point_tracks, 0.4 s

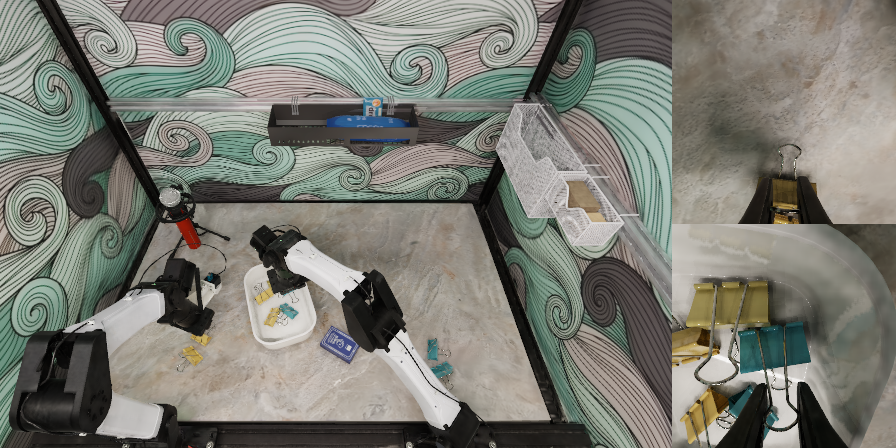R -125 174 971, -4 48 88, 92 -32 22, 19. L -347 261 907, 6 48 87, 93 30 -23, 19. Camera 893, 0 -66 -75
0: (287.6, 270.7, 0.866)
1: (284.5, 288.8, 0.966)
2: (297.8, 283.8, 0.975)
10: (182.9, 312.0, 0.802)
11: (209.8, 326.7, 0.902)
12: (197.1, 321.2, 0.911)

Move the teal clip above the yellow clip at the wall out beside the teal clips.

0: (287.6, 270.5, 0.867)
1: (288.1, 287.6, 0.969)
2: (294.8, 285.0, 0.974)
10: (182.8, 312.4, 0.801)
11: (211.7, 328.0, 0.900)
12: (195.1, 320.7, 0.912)
